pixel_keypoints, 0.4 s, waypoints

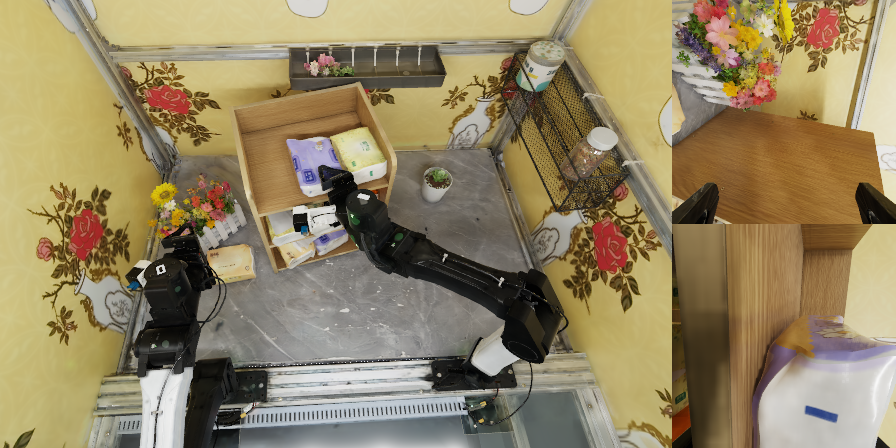R -23 -93 804, -49 -65 58, -8 -63 -77, 74. L -301 44 760, -16 -62 77, -7 -77 -63, 88. Camera 977, 0 -51 -86

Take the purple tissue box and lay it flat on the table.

R519516500494486501489446511 L320563353311448311337507363
